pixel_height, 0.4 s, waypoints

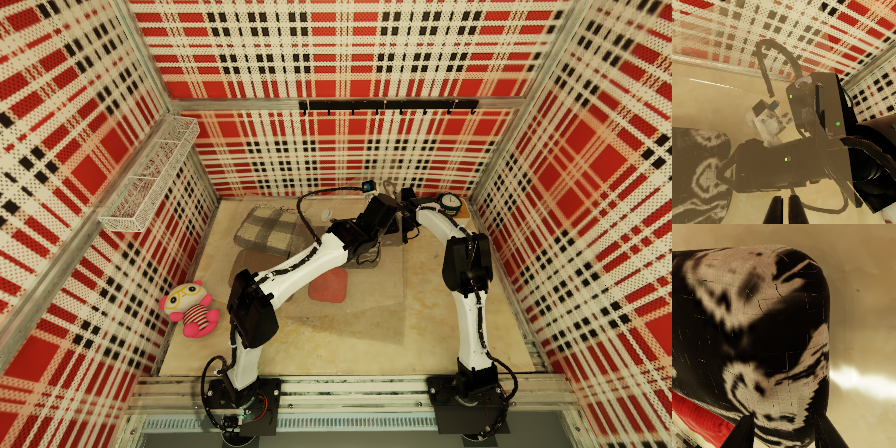R 162 817 583, -53 85 3, 85 53 -4, 34. L 144 599 524, 39 49 78, 87 -46 -14, 4. Camera 892, 0 77 63, 100 0 0

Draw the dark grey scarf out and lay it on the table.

R380245065498501500499 L385216293500500500496
